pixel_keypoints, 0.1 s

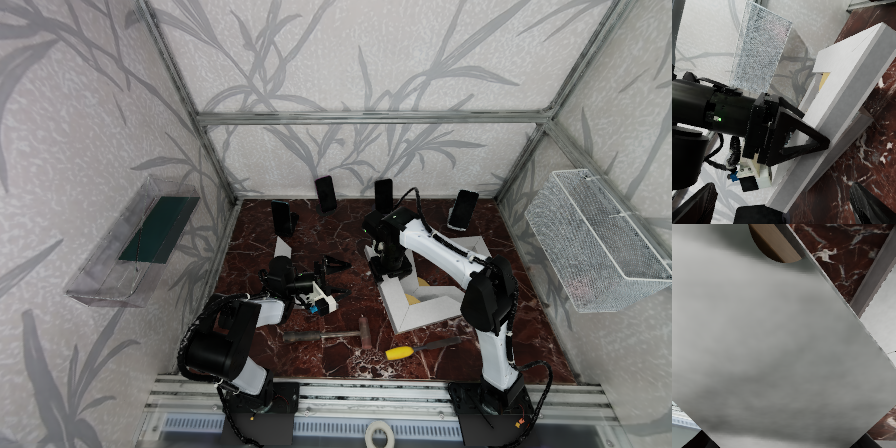R 155 171 832, 1 73 69, 96 -19 19, 59. L 30 156 776, 100 -7 6, 3 88 47, 91. Camera 892, -3 -62 -79

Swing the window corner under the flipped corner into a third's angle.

R548546565534585560554583546 L471586496514605491514565471
